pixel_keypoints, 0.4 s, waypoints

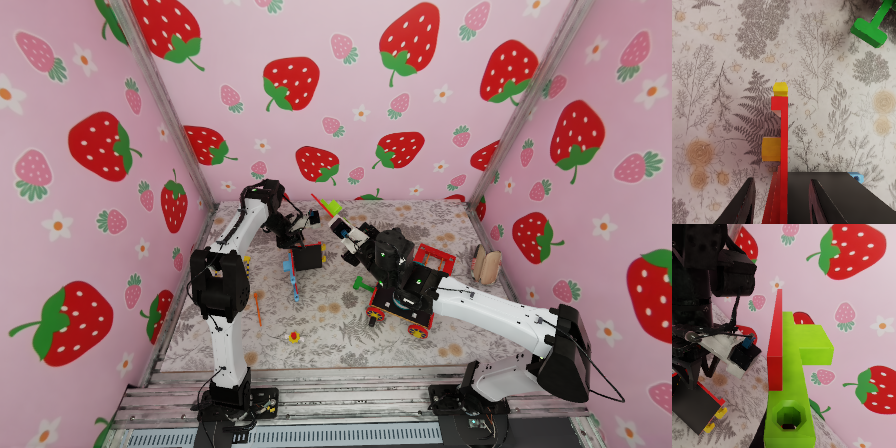R 21 6 691, -52 -57 64, 69 -72 -8, 5. L -114 61 887, 47 51 72, 19 74 -65, 36. Camera 863, 1 -67 -74

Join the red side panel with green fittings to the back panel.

R530557532504511528509505530 L442500502466537505464520498
